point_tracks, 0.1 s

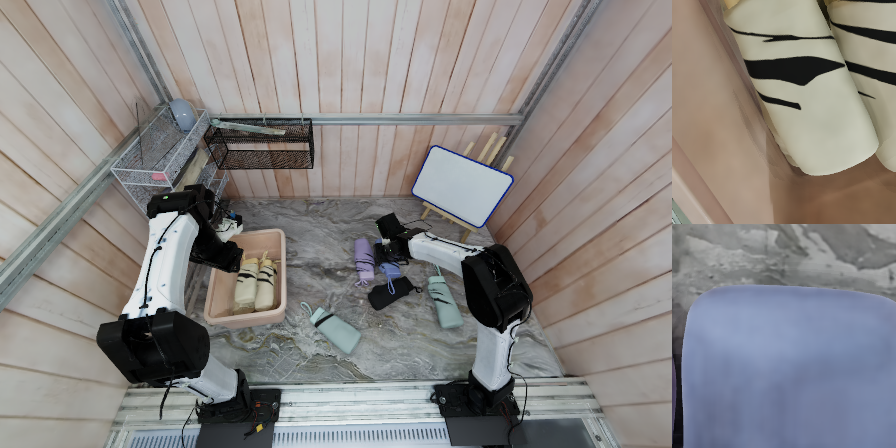R 180 113 902, -3 25 97, 99 -10 6, 48. L -300 111 666, -1 59 81, 96 24 -16, 65. Camera 800, 0 -63 -77
0: (394.0, 250.1, 0.786)
1: (376.3, 256.0, 0.900)
2: (394.6, 254.1, 0.904)
10: (206.0, 241.5, 0.569)
11: (238.6, 269.5, 0.660)
12: (210.4, 261.1, 0.673)

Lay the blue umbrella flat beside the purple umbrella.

0: (393.0, 250.6, 0.803)
1: (381.5, 252.2, 0.922)
2: (387.9, 251.7, 0.922)
10: (206.0, 241.6, 0.569)
11: (238.4, 269.5, 0.660)
12: (210.5, 261.1, 0.673)
